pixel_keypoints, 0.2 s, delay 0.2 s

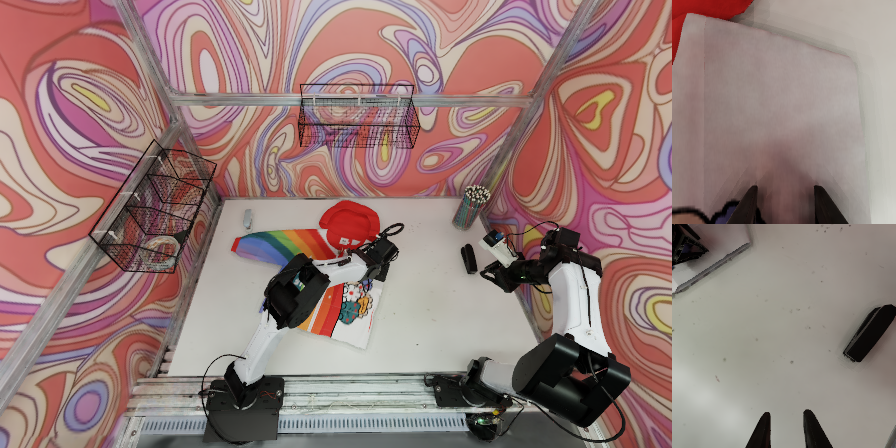R 422 135 773, -34 18 92, 82 -43 38, 19. L 135 155 983, 20 14 97, 93 29 -23, 31. Camera 878, 0 -64 -77

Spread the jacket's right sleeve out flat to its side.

R691571500644578498655566502 L534557475543560479532554477
